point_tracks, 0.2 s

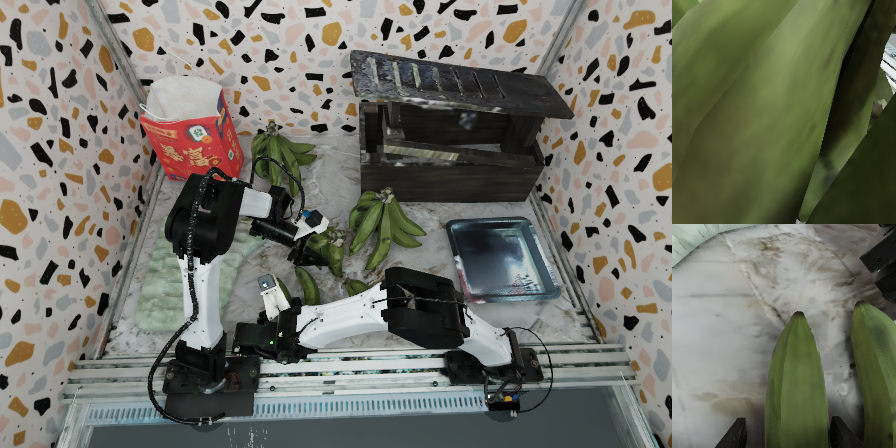R -124 193 861, -17 -22 96, 93 -36 8, 48. L -20 73 919, 90 42 12, -25 71 -66, 61. Camera 851, 0 -56 -83
0: (285.2, 331.4, 0.745)
1: (269.6, 311.2, 0.858)
2: (296.9, 300.2, 0.863)
10: (284.5, 233.1, 0.904)
11: (323.8, 265.7, 0.892)
12: (332.1, 241.3, 0.945)

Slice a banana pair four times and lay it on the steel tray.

0: (286.8, 330.2, 0.752)
1: (271.7, 311.0, 0.865)
2: (297.3, 300.4, 0.871)
10: (284.3, 232.9, 0.903)
11: (324.0, 264.6, 0.893)
12: (331.8, 241.9, 0.942)
